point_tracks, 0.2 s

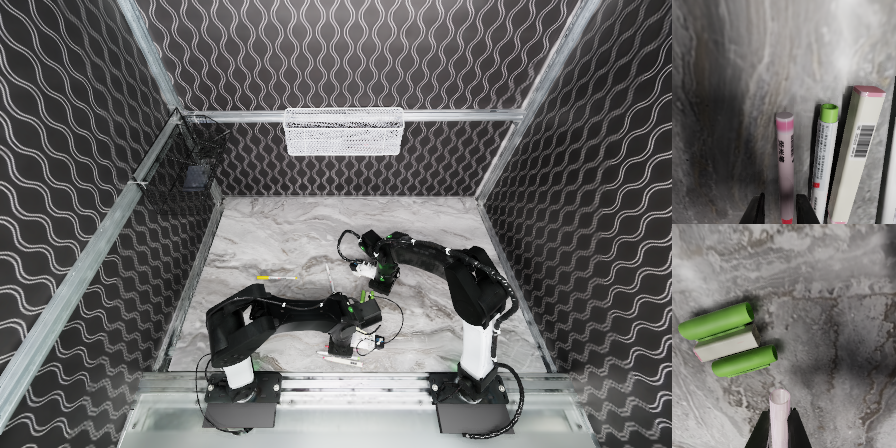R 151 217 925, 2 65 76, 49 -67 56, 10. L 18 359 829, 2 63 78, -14 77 -62, 21. Camera 899, -1 -63 -77
0: (385.7, 270.6, 0.834)
1: (379.7, 293.2, 0.917)
2: (383.4, 285.9, 0.933)
10: (342.1, 331.8, 0.736)
11: (341.3, 352.1, 0.817)
12: (342.9, 337.9, 0.842)

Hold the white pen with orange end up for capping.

0: (388.2, 267.5, 0.811)
1: (382.0, 289.1, 0.898)
2: (384.5, 284.1, 0.909)
10: (342.8, 333.3, 0.747)
11: (341.3, 353.7, 0.827)
12: (342.9, 339.5, 0.852)
